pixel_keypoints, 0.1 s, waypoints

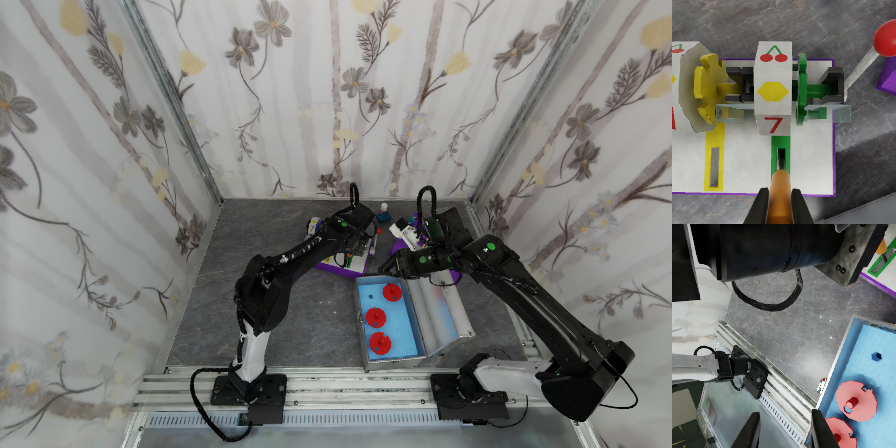R 127 117 687, -74 31 60, 66 16 73, 32. L 49 73 911, 12 18 98, 95 25 -16, 15. Camera 901, 1 -63 -77

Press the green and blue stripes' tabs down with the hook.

R595553500544569496556570504 L508518451517523459511520457
